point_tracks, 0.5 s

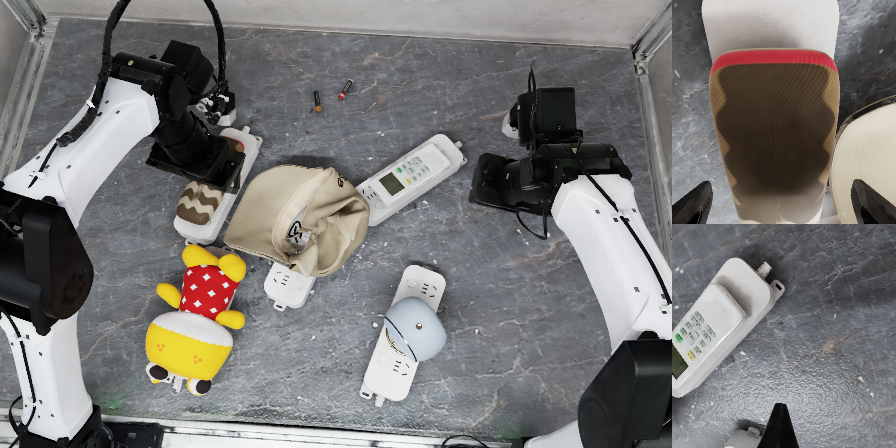R 228 -51 795, -11 2 99, 97 22 11, 0. L -205 -75 853, 10 40 91, 92 32 -25, 94. Camera 841, 0 -34 -94
0: (526.3, 182.0, 0.676)
1: (482.3, 188.2, 0.794)
2: (494.9, 191.2, 0.796)
10: (179.8, 135.9, 0.744)
11: (238.7, 188.0, 0.839)
12: (177.5, 166.7, 0.867)

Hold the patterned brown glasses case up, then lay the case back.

10: (183.1, 140.1, 0.756)
11: (240.4, 189.4, 0.854)
12: (179.1, 168.2, 0.879)
